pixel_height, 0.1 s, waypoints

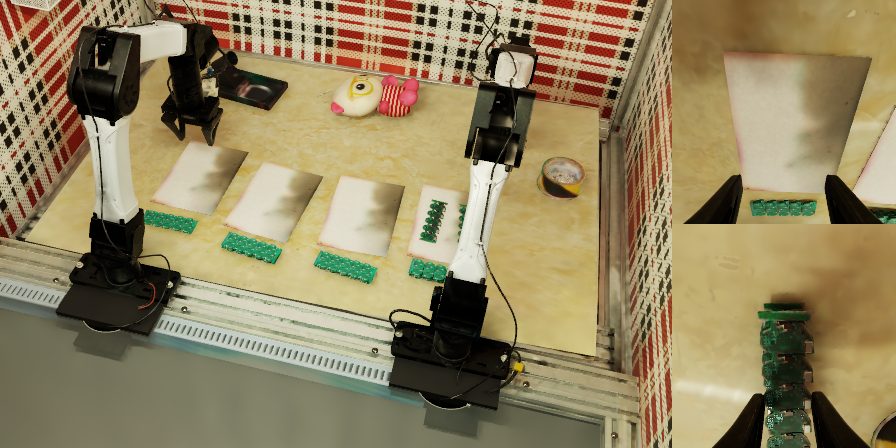R 340 1015 1189, 0 97 23, 100 1 -6, 33. L -294 978 1153, -1 100 -1, 97 1 -26, 58. Camera 1068, 0 73 68, 100 0 0

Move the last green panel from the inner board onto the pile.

R493143041500500499490 L196137090500499500499
